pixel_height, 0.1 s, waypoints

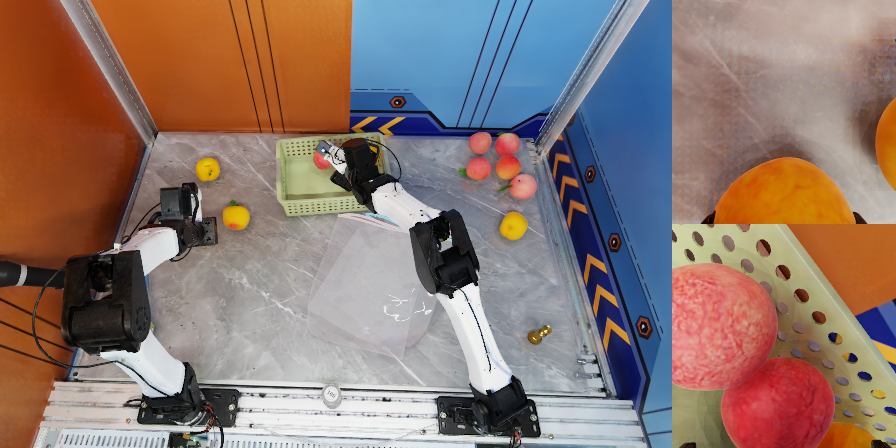R 26 868 717, -18 54 82, 58 -62 53, 76. L -344 894 514, -5 84 54, 100 0 8, 55. Camera 933, -1 86 51, 100 1 0

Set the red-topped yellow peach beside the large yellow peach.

R349160065501501501501 L203230041500499500495
